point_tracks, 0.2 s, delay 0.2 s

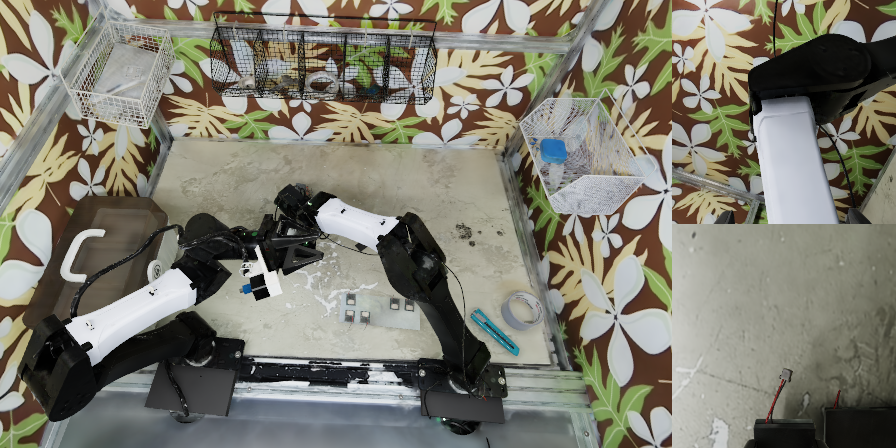R -109 81 992, -31 48 82, -1 -86 50, 22. L -39 38 661, 98 -1 -18, 13 73 67, 49. Camera 926, 2 -52 -85
0: (306.8, 233.5, 0.893)
1: (295.4, 260.9, 0.981)
2: (296.0, 247.0, 1.002)
10: (251.5, 244.9, 0.682)
11: (317.4, 257.8, 0.684)
12: (311.1, 231.2, 0.638)

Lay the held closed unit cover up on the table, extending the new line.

0: (307.8, 236.4, 0.907)
1: (299.5, 262.5, 0.998)
2: (299.8, 252.9, 1.013)
10: (251.5, 244.9, 0.682)
11: (317.5, 257.9, 0.684)
12: (311.1, 231.0, 0.638)
